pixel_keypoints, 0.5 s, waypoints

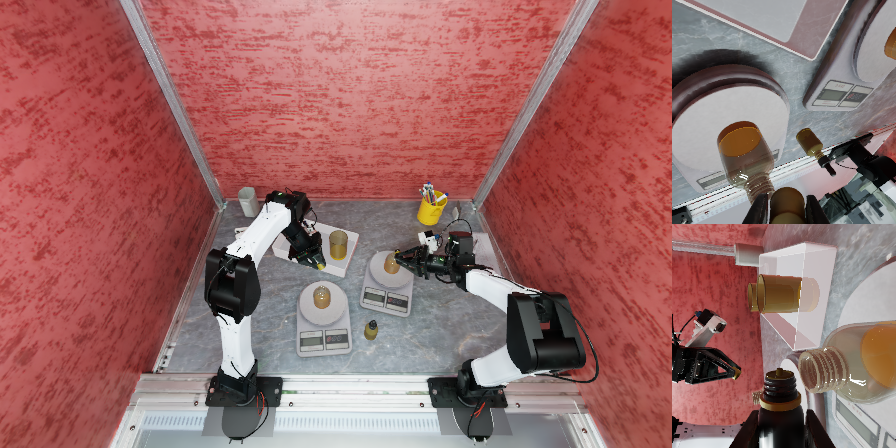R 203 111 859, -86 -6 50, 36 62 70, 25. L -50 122 826, 49 72 50, 87 -42 -26, 20. Camera 872, 0 -65 -76

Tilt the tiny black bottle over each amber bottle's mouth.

R602554479562542496563555472 L462519500488557502480562498
